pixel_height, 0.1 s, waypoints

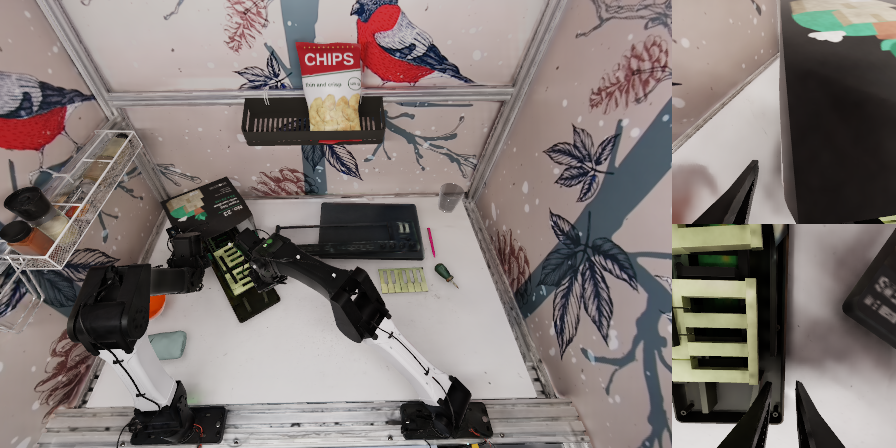R -196 836 489, -16 95 25, 83 -1 56, 22. L -457 819 563, -46 59 66, 82 1 57, 50. Camera 874, 0 76 65, 100 0 0

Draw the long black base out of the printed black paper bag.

R271280041502500502499 L189256056501501499499
